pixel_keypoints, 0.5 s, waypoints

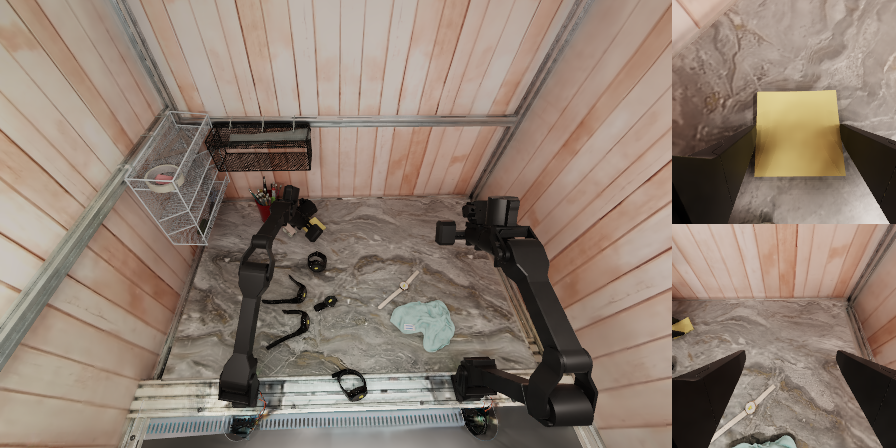R 347 7 764, -4 -21 98, 100 -1 4, 86. L -100 8 1119, 42 23 88, 65 60 -47, 70. Camera 892, 0 -63 -78

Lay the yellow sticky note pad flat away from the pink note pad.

L462489476484508482473492475
